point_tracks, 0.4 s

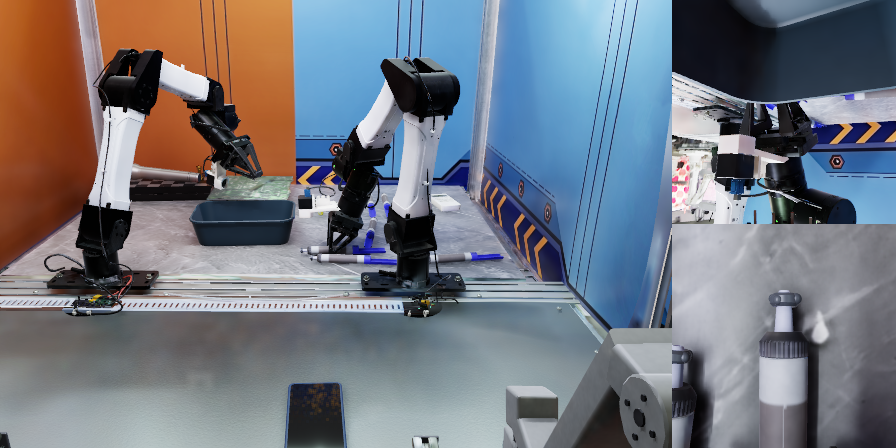R -7 50 1242, -39 88 28, -6 -33 94, 41. L -195 -123 1302, 70 71 -10, 42 -29 86, 24. Camera 491, 0 -94 -34
0: (354.0, 199.2, 1.209)
1: (333.9, 251.2, 1.214)
2: (332.3, 241.3, 1.271)
10: (220.1, 137.6, 1.314)
11: (259.1, 170.6, 1.321)
12: (249.1, 174.5, 1.283)

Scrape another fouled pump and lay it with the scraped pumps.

0: (354.1, 200.1, 1.212)
1: (334.1, 252.1, 1.217)
2: (332.7, 242.2, 1.275)
10: (220.1, 137.5, 1.314)
11: (256.4, 171.6, 1.311)
12: (251.8, 173.3, 1.293)
